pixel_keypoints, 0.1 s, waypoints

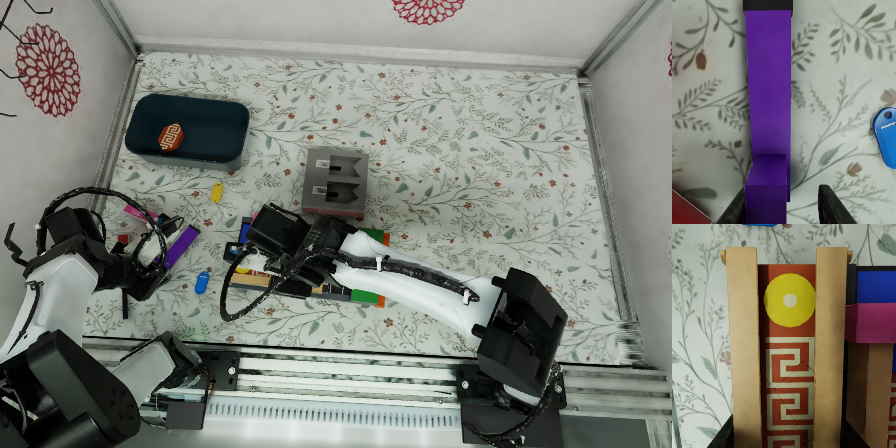R -97 88 719, -36 27 89, 12 -94 33, 56. L -357 96 773, 11 14 98, 84 52 -17, 41. Camera 800, 2 -33 -94

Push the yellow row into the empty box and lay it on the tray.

R466553502446594505451548497 L281569497335586497309559498
